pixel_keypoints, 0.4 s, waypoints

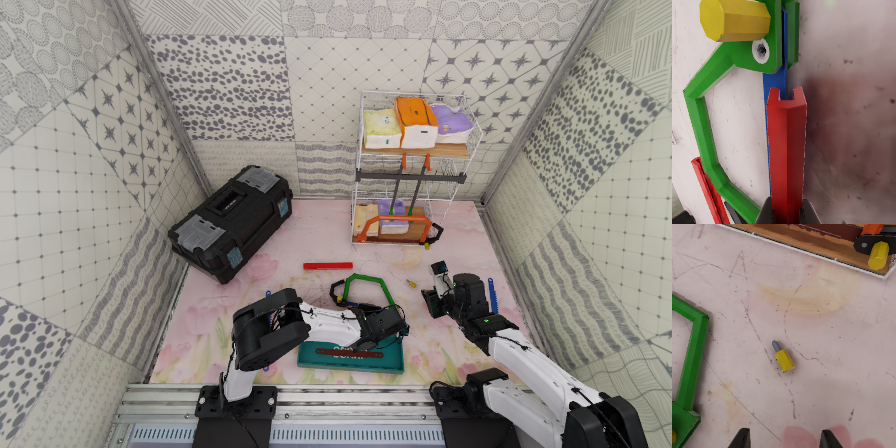R 283 202 867, -23 -13 97, 95 -25 19, 39. L 95 275 888, 11 -1 99, -16 99 3, 14. Camera 894, 1 -63 -78

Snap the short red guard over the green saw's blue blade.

R619624500584606499603595501 L530658512529640511531631511
